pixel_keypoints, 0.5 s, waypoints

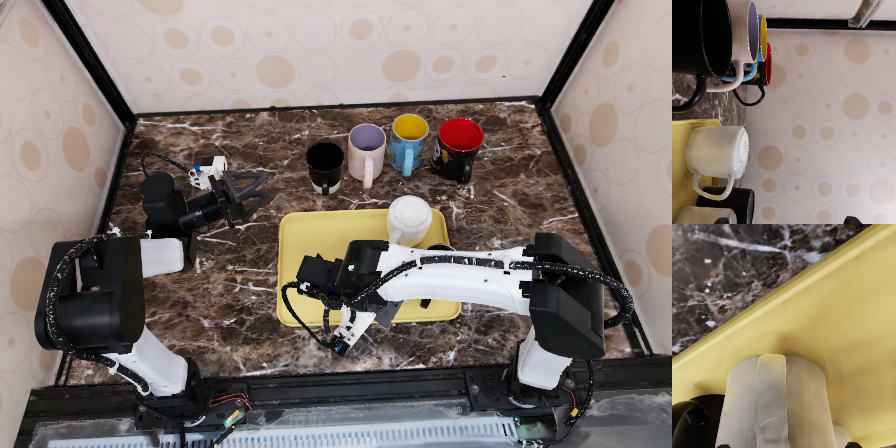R 77 138 785, 21 20 96, -82 -50 28, 49. L -144 -72 806, 88 -39 26, 1 -54 -84, 49. Camera 837, -2 -51 -86

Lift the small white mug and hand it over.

R532615550559633540526603544 L368480500424427497429461503
